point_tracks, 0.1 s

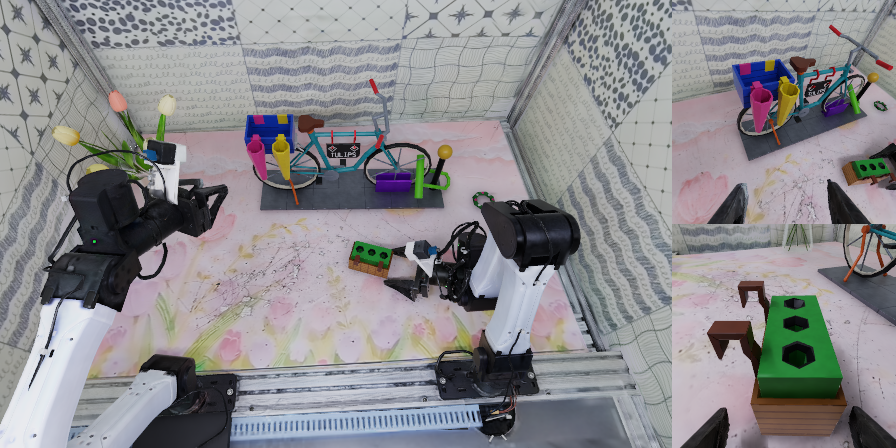R 134 102 903, -93 -9 34, 27 -82 51, 74. L -221 -61 666, 44 -50 75, 90 26 -35, 49. Camera 858, -1 -51 -86
0: (445.5, 274.4, 0.862)
1: (389.0, 285.3, 0.879)
2: (396.7, 250.2, 0.927)
10: (154.2, 223.7, 0.576)
11: (224.6, 193.7, 0.654)
12: (193.5, 184.6, 0.678)

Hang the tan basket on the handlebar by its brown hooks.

0: (440.9, 273.1, 0.864)
1: (384.4, 282.6, 0.885)
2: (393.7, 247.9, 0.931)
10: (154.4, 223.7, 0.576)
11: (224.8, 193.7, 0.654)
12: (193.4, 184.6, 0.678)
